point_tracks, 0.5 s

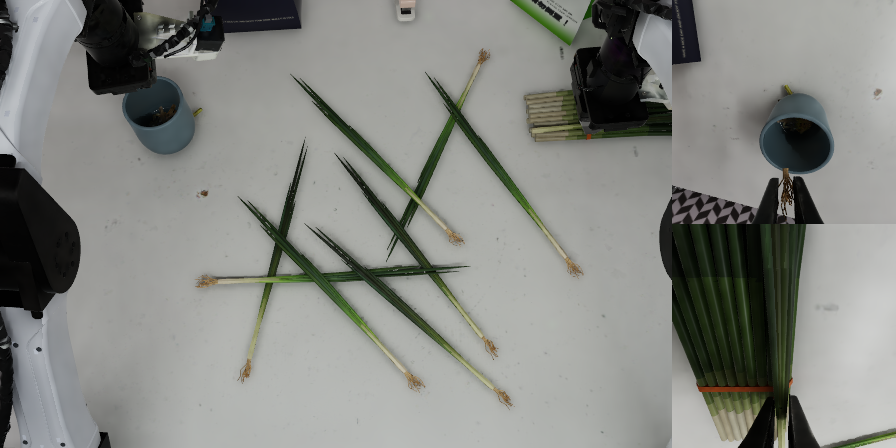R 320 -128 929, 5 37 93, 6 93 -37, 6. L -230 -176 876, 7 21 98, 15 96 -22, 12. Camera 876, -6 -35 -93
0: (620.5, 67.8, 0.817)
1: (589.0, 112.4, 0.934)
2: (593.0, 130.9, 0.924)
10: (103.8, 28.2, 0.759)
11: (142.8, 88.2, 0.872)
12: (140.2, 62.9, 0.879)

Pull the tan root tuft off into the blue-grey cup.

0: (622.0, 67.7, 0.817)
1: (590.4, 112.8, 0.934)
2: (594.2, 130.4, 0.924)
10: (104.0, 31.7, 0.760)
11: (142.8, 91.0, 0.874)
12: (140.4, 67.6, 0.881)
